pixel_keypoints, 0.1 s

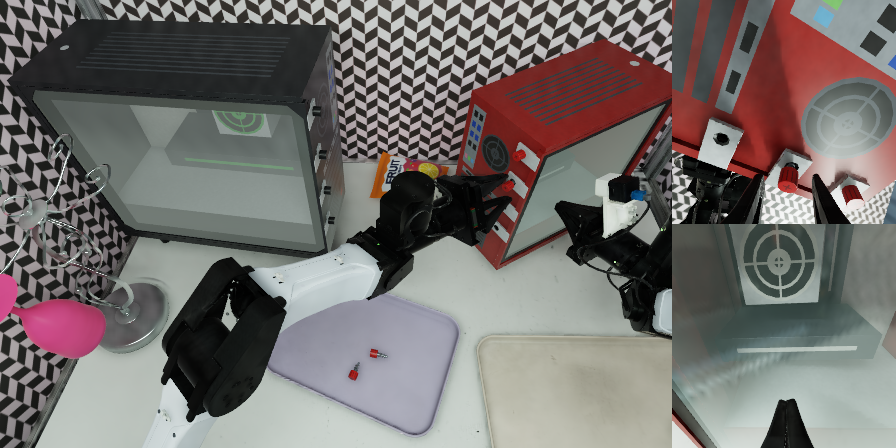R 386 -27 720, -45 -60 66, 88 -39 25, 0. L 255 -53 655, 89 -39 23, -28 -87 -40, 36. Camera 725, -8 -62 -78

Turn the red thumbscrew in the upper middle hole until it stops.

R789545500721480500730473500 L601490497663425499667464493
